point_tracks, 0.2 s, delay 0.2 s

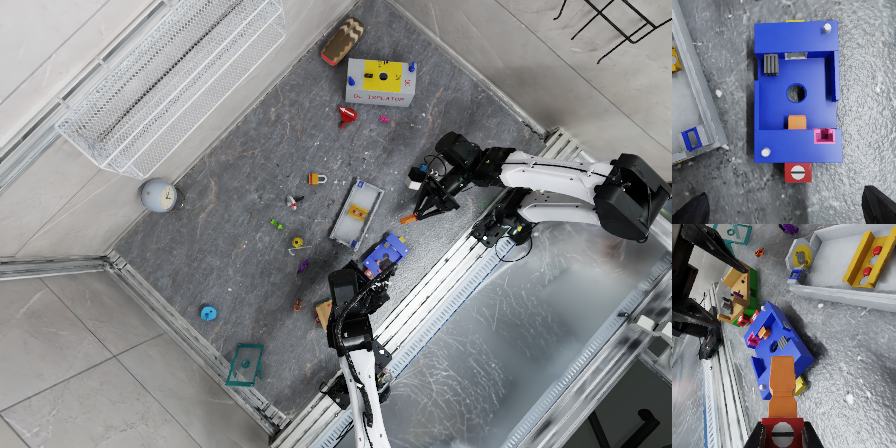R 224 -29 847, -64 67 39, -16 -61 78, 21. L 82 136 834, 32 -34 88, 71 70 1, 88. Camera 928, 0 -7 -100
0: (455.2, 181.0, 0.801)
1: (422.9, 217.8, 0.831)
2: (417.2, 208.9, 0.863)
10: (354.7, 300.7, 0.728)
11: (381.6, 289.9, 0.835)
12: (352.4, 261.1, 0.834)

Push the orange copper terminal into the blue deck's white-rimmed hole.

0: (456.1, 189.5, 0.821)
1: (423.7, 221.9, 0.873)
2: (418.7, 216.5, 0.876)
10: (354.6, 300.8, 0.730)
11: (383.0, 293.0, 0.833)
12: (354.2, 263.3, 0.839)
